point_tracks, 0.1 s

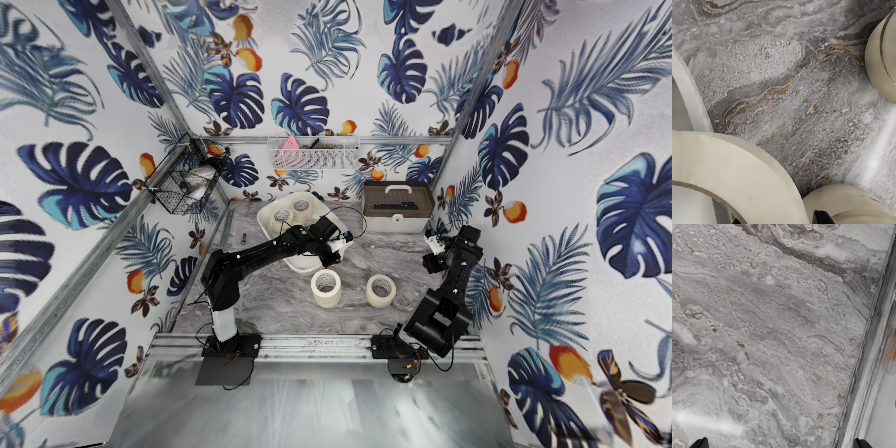R 372 146 823, 0 26 97, 96 -29 7, 64. L 1 136 854, 46 41 79, 42 68 -60, 26. Camera 891, 0 -64 -77
0: (448.9, 258.9, 0.707)
1: (422.9, 265.3, 0.820)
2: (443.1, 258.8, 0.826)
10: (320.6, 248.6, 0.760)
11: (338.7, 262.9, 0.840)
12: (333.8, 253.8, 0.868)

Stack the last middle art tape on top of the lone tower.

0: (448.9, 258.9, 0.707)
1: (422.8, 265.3, 0.820)
2: (443.2, 258.7, 0.826)
10: (329.0, 249.9, 0.740)
11: (346.1, 259.8, 0.830)
12: (343.7, 255.8, 0.842)
